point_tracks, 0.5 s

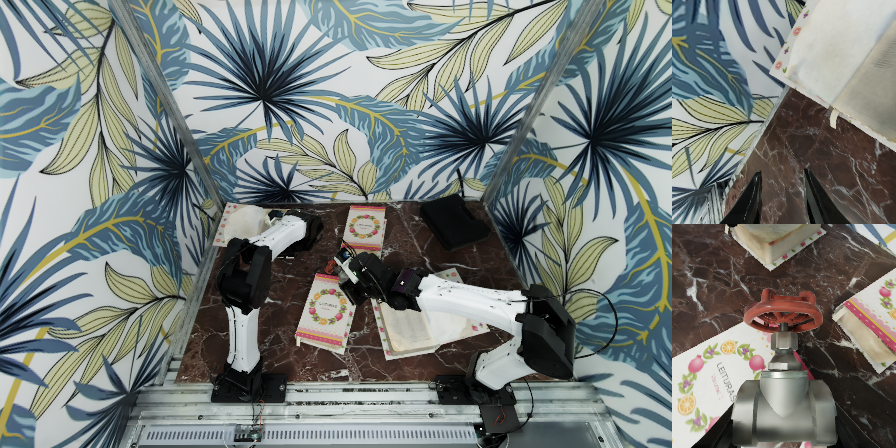R 41 167 807, -43 7 90, 72 -58 38, 58. L -243 82 896, -83 17 52, 54 5 84, 31. Camera 879, -3 -64 -77
0: (372.2, 286.3, 0.698)
1: (340.5, 289.8, 0.792)
2: (359.1, 272.3, 0.822)
10: (288.9, 244.3, 0.833)
11: (267.3, 249.1, 0.917)
12: (255.2, 249.5, 0.874)

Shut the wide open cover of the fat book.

0: (360.4, 303.0, 0.679)
1: (333.0, 301.3, 0.777)
2: (341.5, 291.6, 0.792)
10: (288.8, 244.1, 0.832)
11: (267.3, 248.8, 0.917)
12: (255.1, 249.5, 0.873)
